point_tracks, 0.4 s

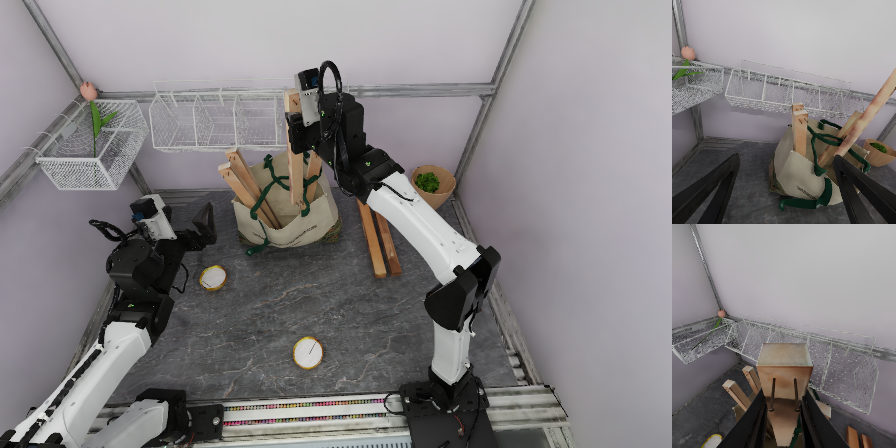R -84 -228 666, -53 -61 59, 85 -38 37, 32. L -326 -29 694, 6 -81 59, 98 -6 -19, 96. Camera 855, 2 -64 -77
0: (325.2, 141.5, 0.594)
1: (285.1, 118.9, 0.656)
2: (307.1, 112.7, 0.675)
10: (167.1, 258.2, 0.623)
11: (211.6, 208.9, 0.683)
12: (164.6, 212.5, 0.705)

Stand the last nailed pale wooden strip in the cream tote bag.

0: (319.3, 165.5, 0.664)
1: (296.5, 141.0, 0.741)
2: (304.6, 139.7, 0.748)
10: (167.2, 258.2, 0.623)
11: (211.7, 208.8, 0.683)
12: (164.5, 212.5, 0.705)
